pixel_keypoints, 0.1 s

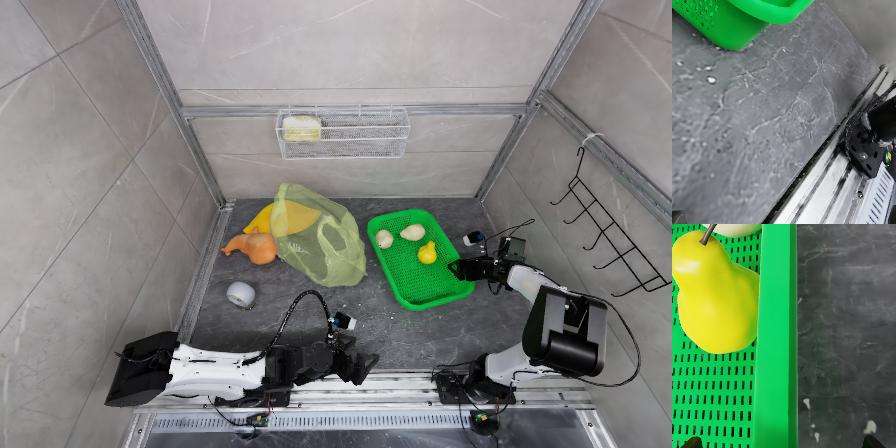R 420 141 922, -33 2 95, 94 -8 33, 71. L 70 331 717, 84 -2 55, 55 12 -83, 93. Camera 883, 0 -64 -77

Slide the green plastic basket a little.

R653569500613564502632559498 L489705482545703461518668481
